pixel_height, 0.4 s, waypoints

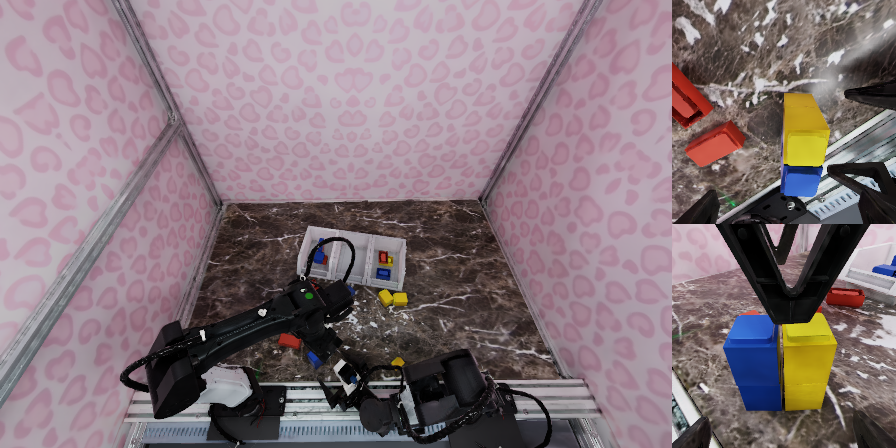R -20 851 186, -69 21 69, 71 0 71, 89. L -64 771 233, 1 100 -1, 76 -1 -65, 87. Camera 889, -1 77 64, 100 1 0

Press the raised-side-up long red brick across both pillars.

R333368037500500500502 L287330098490446506501
